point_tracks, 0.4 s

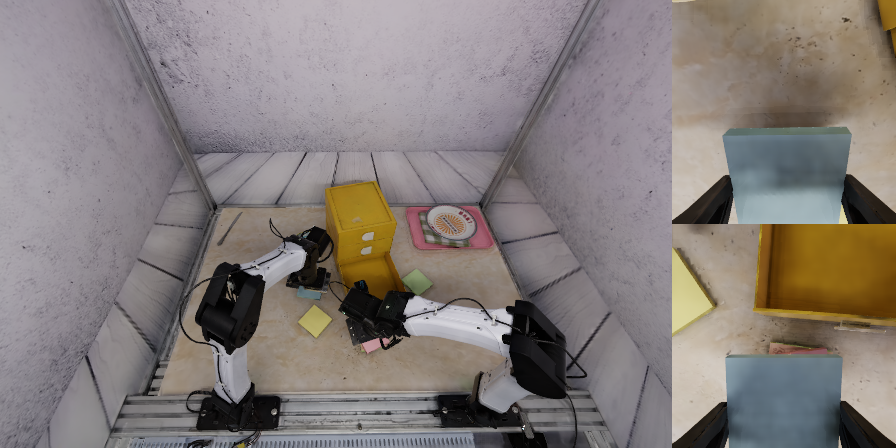R 89 286 807, -9 38 92, 95 -24 19, 74. L -82 201 924, 2 56 83, 98 14 -11, 73. Camera 884, 0 -66 -75
0: (377.2, 323.3, 0.697)
1: (352.1, 331.3, 0.798)
2: (383.2, 320.9, 0.816)
10: (306.8, 270.8, 0.824)
11: (324.8, 289.1, 0.919)
12: (296.4, 284.1, 0.929)

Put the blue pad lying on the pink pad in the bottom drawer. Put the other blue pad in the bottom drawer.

0: (383.3, 290.0, 0.722)
1: (362.4, 298.6, 0.829)
2: (385.5, 293.4, 0.839)
10: (308.9, 271.2, 0.780)
11: (324.3, 288.5, 0.877)
12: (302.1, 284.5, 0.886)
